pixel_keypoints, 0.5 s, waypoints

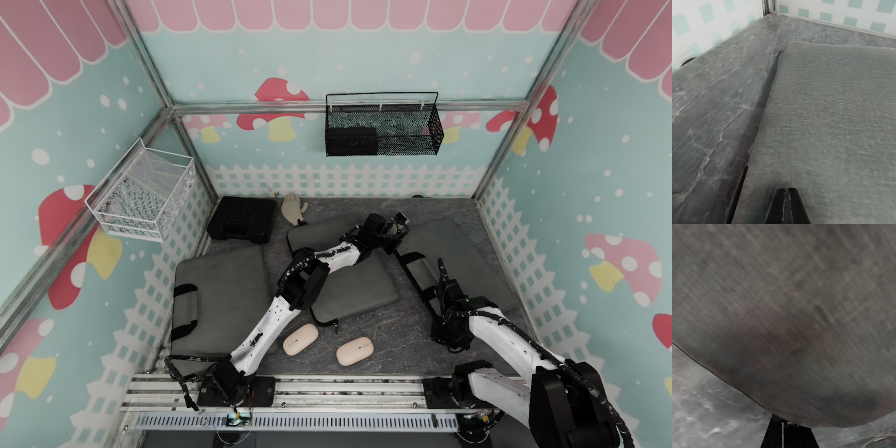R 320 350 832, 3 62 79, 93 26 -24, 8. L 241 44 1037, 79 -10 60, 49 69 -53, 0. Camera 883, 0 -63 -77

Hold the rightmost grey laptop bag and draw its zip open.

R603633532592649532597655530 L541530513563530517559524517
